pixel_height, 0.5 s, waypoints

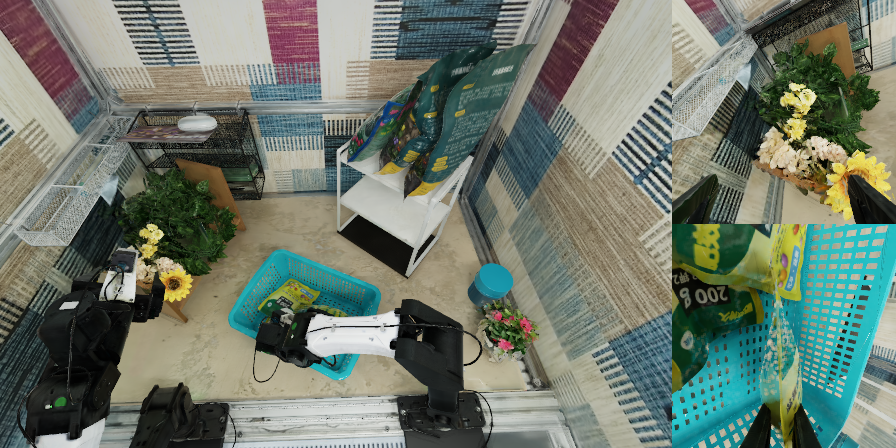R -39 789 309, 18 73 66, 25 -68 69, 17. L -419 543 303, -29 28 91, 87 48 13, 94. Camera 893, -1 78 62, 100 1 0

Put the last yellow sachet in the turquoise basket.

R325321102499500498483 L128276350
